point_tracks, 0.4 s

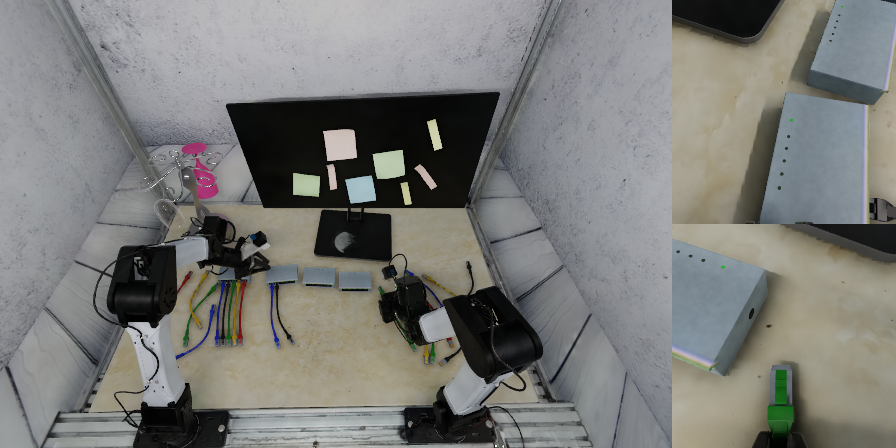R 150 220 962, -26 -7 96, 93 -27 24, 6. L -218 125 993, 75 25 61, 29 70 -65, 14. Camera 877, -1 -67 -74
0: (404.9, 310.5, 0.846)
1: (382.2, 298.9, 0.959)
2: (389.9, 296.1, 0.965)
10: (228.4, 257.1, 0.920)
11: (266.3, 268.9, 0.982)
12: (264.6, 260.2, 1.004)

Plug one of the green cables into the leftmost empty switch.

0: (402.8, 298.2, 0.783)
1: (380.6, 287.2, 0.897)
2: (387.1, 285.1, 0.901)
10: (228.3, 257.1, 0.920)
11: (266.3, 268.9, 0.982)
12: (264.6, 260.2, 1.004)
